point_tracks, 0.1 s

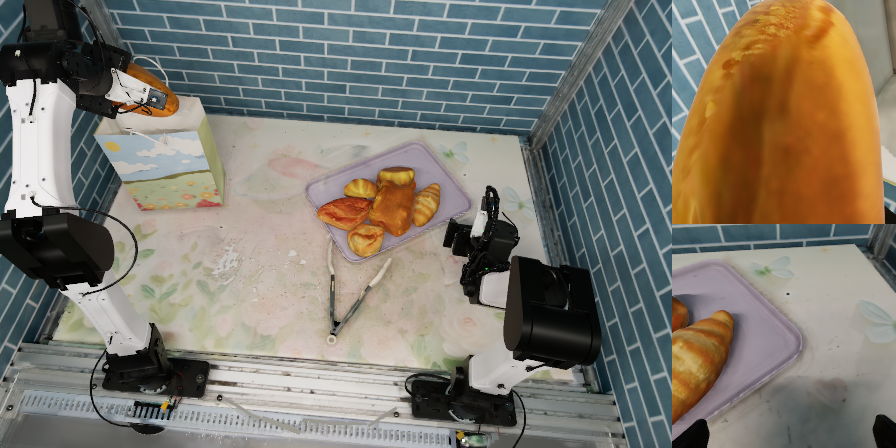R 320 3 966, 12 -51 85, 99 13 -6, 93. L -412 -267 781, -7 -23 97, -34 92 19, 78. Camera 884, 2 -53 -85
0: (481.6, 254.6, 0.864)
1: (448.2, 222.2, 0.970)
2: (497.0, 228.8, 0.962)
10: (86.3, 76.0, 0.664)
11: (112.7, 108.6, 0.790)
12: (125.2, 57.6, 0.771)

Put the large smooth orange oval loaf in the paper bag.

0: (481.6, 254.5, 0.864)
1: (448.2, 222.1, 0.970)
2: (497.0, 228.7, 0.962)
10: (91.5, 79.3, 0.680)
11: (115.6, 110.2, 0.804)
12: (128.2, 66.2, 0.791)
